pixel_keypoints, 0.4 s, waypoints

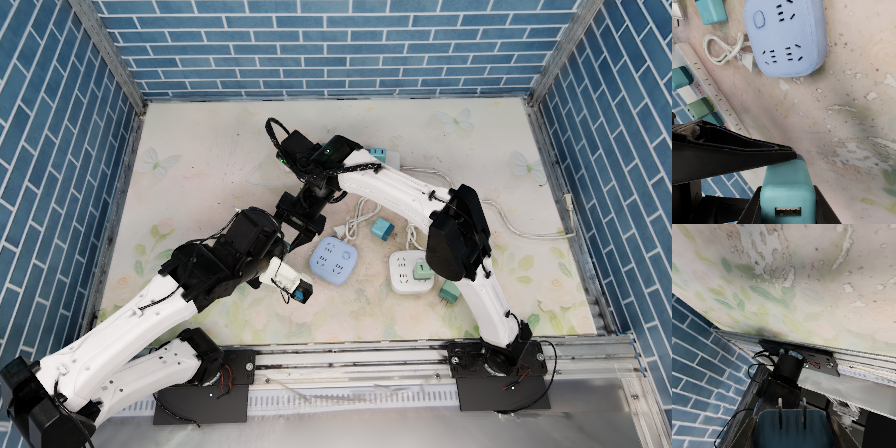R -113 37 834, -56 72 41, 83 54 18, 40. L -118 52 809, 27 -11 96, -57 79 25, 26. Camera 901, 1 -46 -89

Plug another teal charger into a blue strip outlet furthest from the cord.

R477462500429511498462541502 L413555500439545496444532504
